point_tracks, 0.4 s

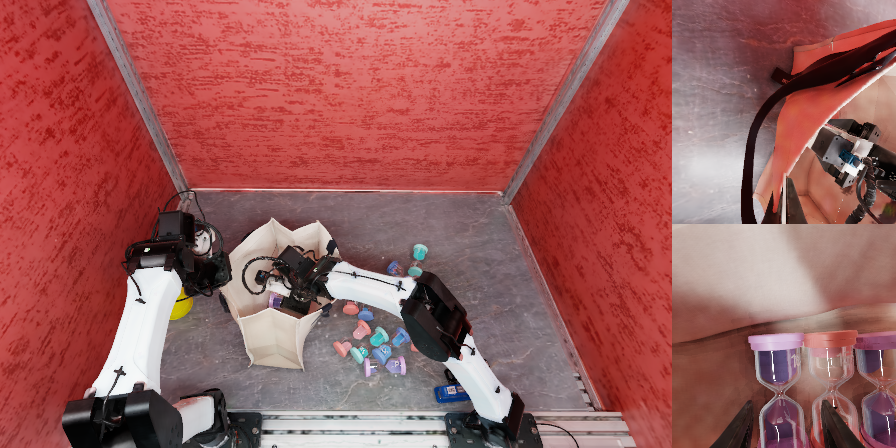R -122 203 914, -40 40 82, 24 -82 52, 48. L -250 122 776, 22 25 94, 92 -36 -12, 2. Camera 888, 2 -63 -77
0: (305.4, 288.4, 0.815)
1: (286.9, 311.3, 0.897)
2: (294.7, 287.8, 0.932)
10: (194.4, 271.0, 0.662)
11: (231.1, 275.5, 0.774)
12: (222.5, 278.8, 0.777)

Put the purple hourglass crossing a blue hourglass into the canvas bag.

0: (315.7, 269.8, 0.722)
1: (290.7, 291.3, 0.808)
2: (305.3, 268.2, 0.841)
10: (194.4, 271.0, 0.662)
11: (230.7, 275.7, 0.774)
12: (223.0, 278.6, 0.777)
